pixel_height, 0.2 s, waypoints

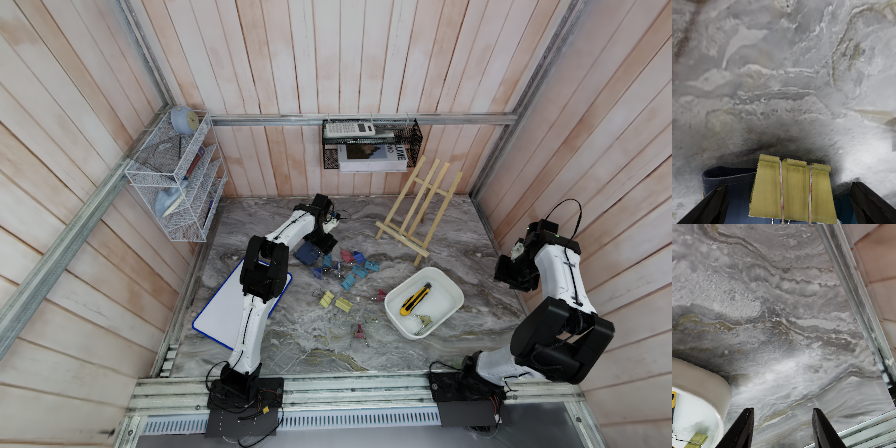R 505 746 383, 7 99 14, 88 0 -48, 43. L -56 857 595, 11 97 22, 78 6 -63, 80. Camera 884, 0 78 63, 100 0 0

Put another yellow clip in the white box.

R504282138500500500499 L321244029499500501460
